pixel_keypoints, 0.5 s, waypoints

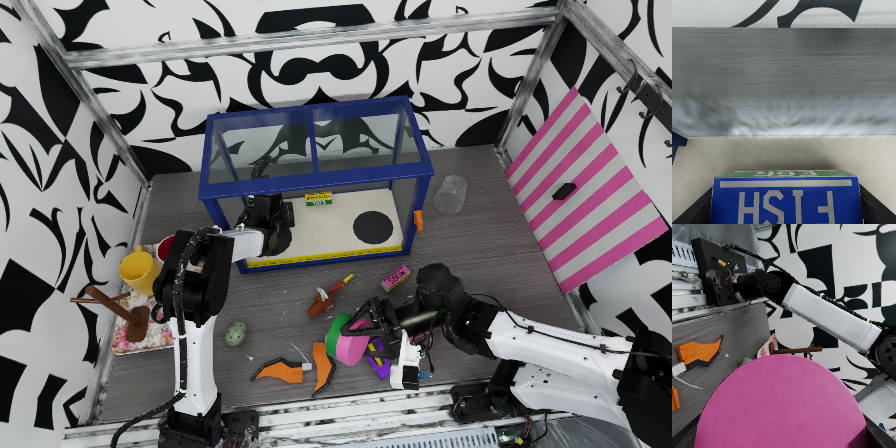R 33 215 684, -93 35 3, -27 -63 -73, 86. L -181 -39 1060, -7 -32 95, 99 -11 4, 76. Camera 889, -3 -56 -83

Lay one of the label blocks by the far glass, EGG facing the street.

R578640500522684479514662523 L433499500458477500418482500
